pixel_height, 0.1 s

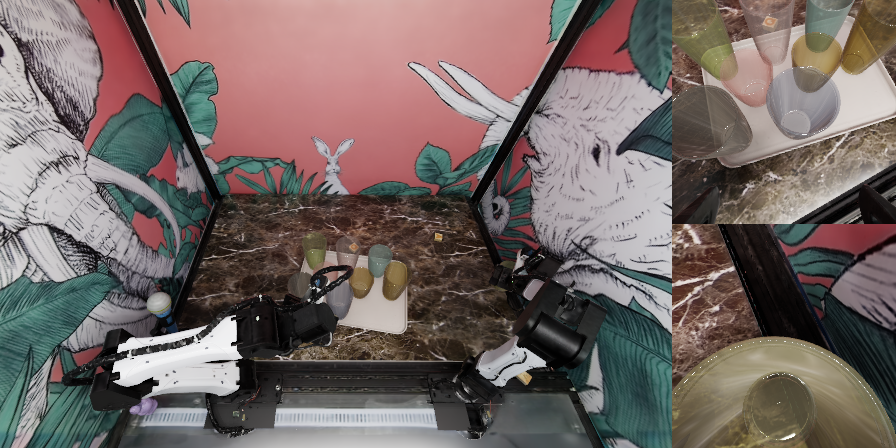R 594 828 445, 26 76 59, 91 1 -41, 85. L -41 680 270, 29 74 60, 90 0 -44, 89. Camera 882, 1 77 63, 100 -1 0

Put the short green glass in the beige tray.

R508277055502502498488 L317311202500500500501
